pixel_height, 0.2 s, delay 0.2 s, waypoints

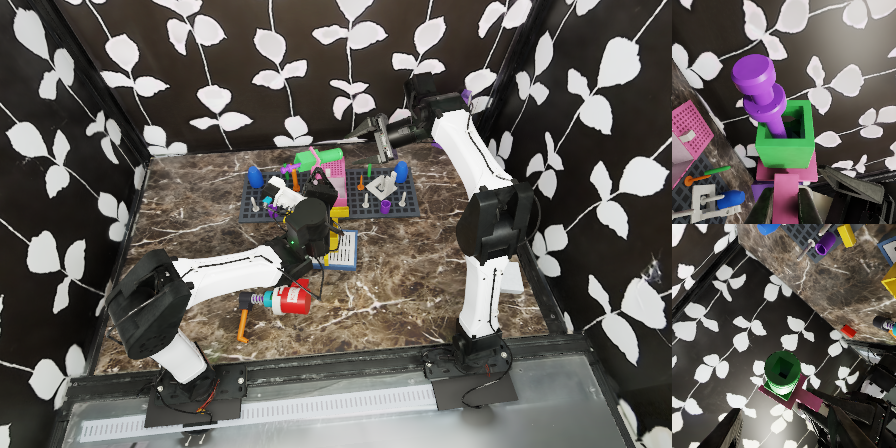R 34 583 588, -91 42 0, 27 60 -75, 54. L -49 592 519, -1 0 100, 31 -95 0, 13. Camera 880, -1 84 55, 100 1 0

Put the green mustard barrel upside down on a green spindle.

R342153285501500501500 L318175287500500499487
